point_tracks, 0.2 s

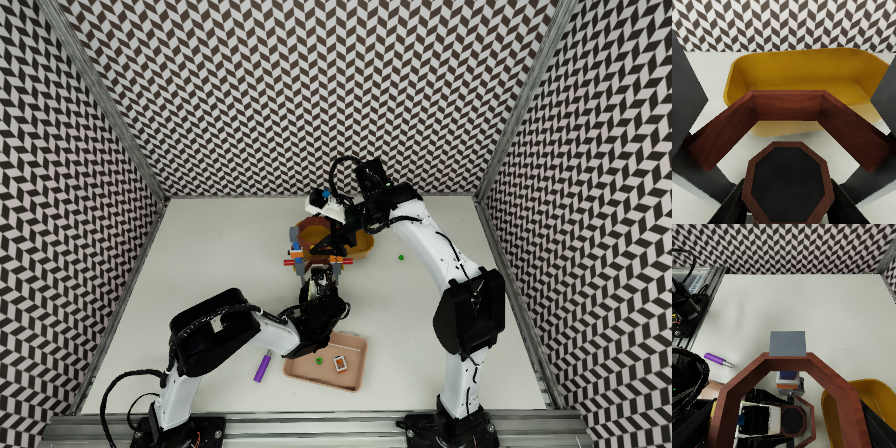R -48 25 778, -86 35 38, -4 -77 63, 84. L -45 165 944, -1 -53 84, 100 -2 0, 52. Camera 892, -1 -63 -77
0: (361.3, 216.0, 0.733)
1: (315.4, 253.3, 0.745)
2: (315.5, 217.5, 0.811)
10: (318.7, 315.1, 0.842)
11: (332.8, 282.2, 0.944)
12: (307.2, 282.8, 0.944)

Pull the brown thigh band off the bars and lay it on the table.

0: (362.3, 216.5, 0.729)
1: (316.2, 246.2, 0.754)
2: (316.3, 224.5, 0.795)
10: (320.1, 315.1, 0.843)
11: (327.2, 282.8, 0.945)
12: (316.4, 282.9, 0.945)
